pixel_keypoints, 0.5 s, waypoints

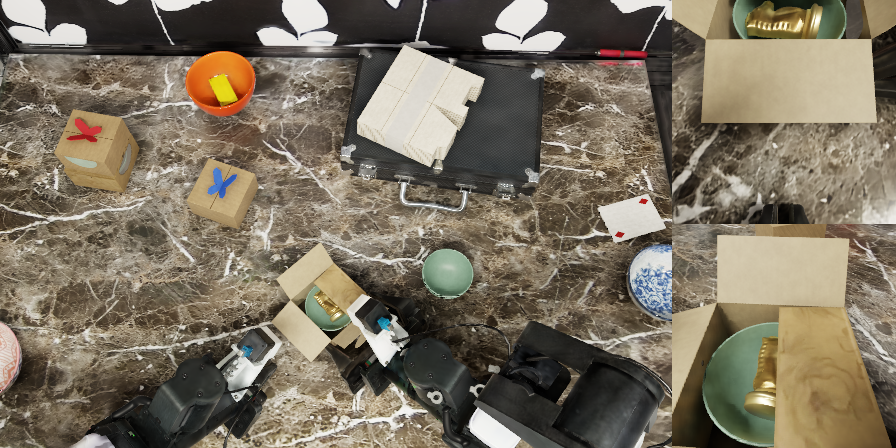R 25 141 937, -66 -44 61, 70 -66 28, 92. L -97 200 922, 56 -25 79, 70 64 -30, 7. Camera 939, -2 -40 -92

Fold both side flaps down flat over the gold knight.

R579723500490689501544609499 L369775498439717493429699491
